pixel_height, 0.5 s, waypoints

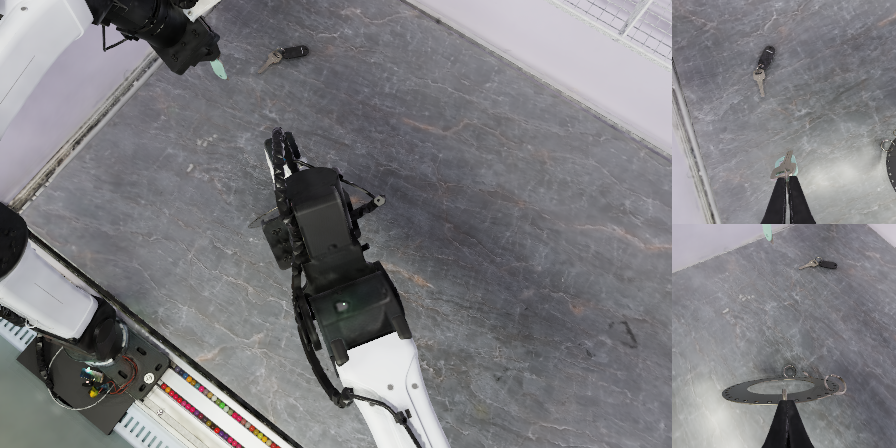R -50 604 202, -29 70 66, 92 0 40, 2. L -171 584 408, 32 92 24, 63 -1 -78, 1. Camera 769, 0 96 27, 100 0 0

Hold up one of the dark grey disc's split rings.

R331202178536497517498 L209050185500500500499
